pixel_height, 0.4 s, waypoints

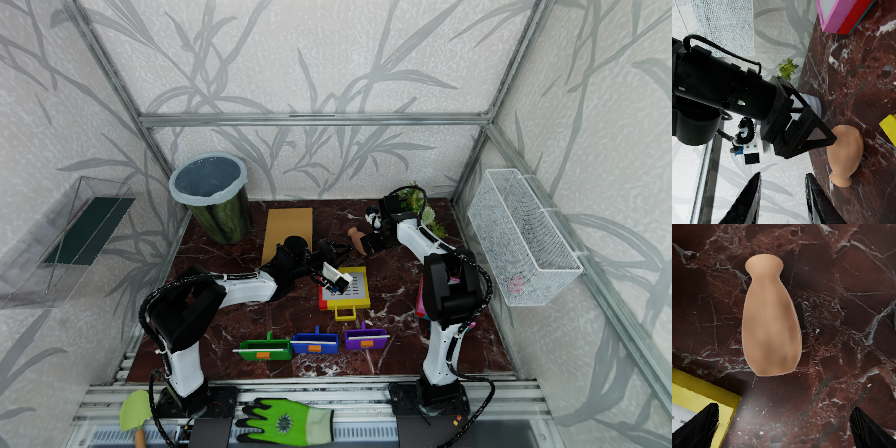R 143 794 566, -16 91 38, 91 -1 41, 91. L 32 712 478, 87 19 46, -14 98 -15, 31. Camera 893, 0 77 64, 100 0 0

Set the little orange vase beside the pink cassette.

R368238089499485500501 L347252182500500500501
